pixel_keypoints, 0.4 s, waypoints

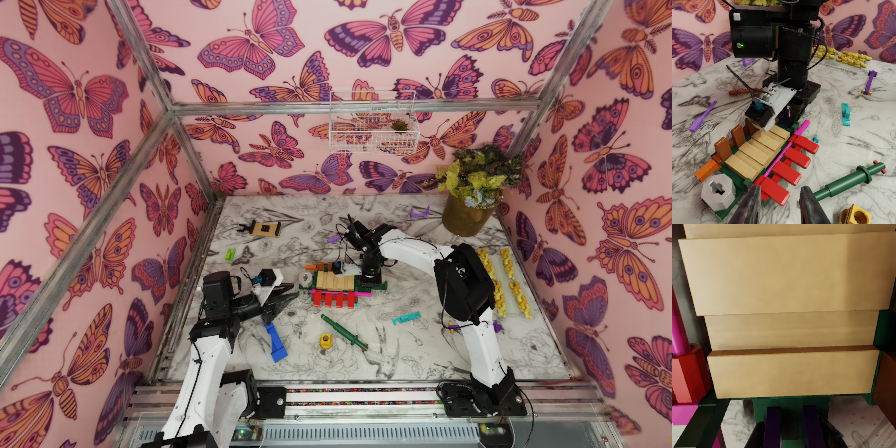R 99 188 945, -5 62 78, 6 -78 63, 28. L -117 176 762, 84 -21 51, 50 66 -55, 28. Camera 885, -2 -63 -78

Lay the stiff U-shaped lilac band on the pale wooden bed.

R546558495540594498540578492 L411625500459609503453592497
